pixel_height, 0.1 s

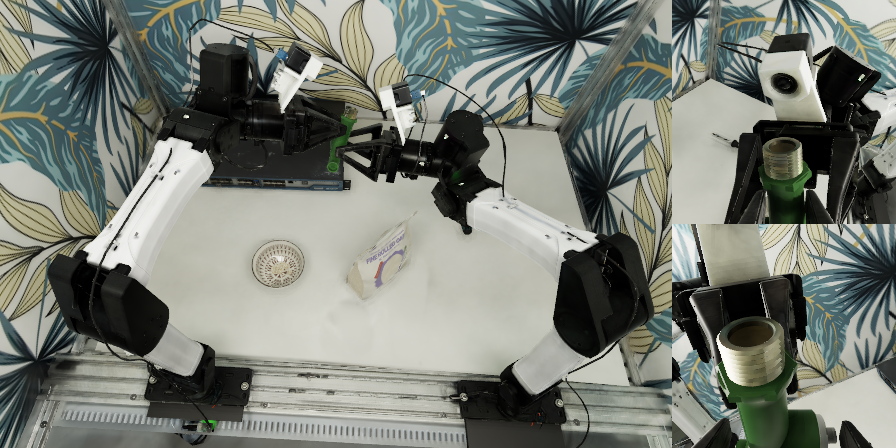R 23 515 462, -99 -9 12, 6 47 88, 61. L 10 478 469, 97 21 12, 19 -34 -92, 24. Camera 869, 2 86 52, 100 -2 0

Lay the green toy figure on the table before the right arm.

R344146352499501500468 L337127391500500500481
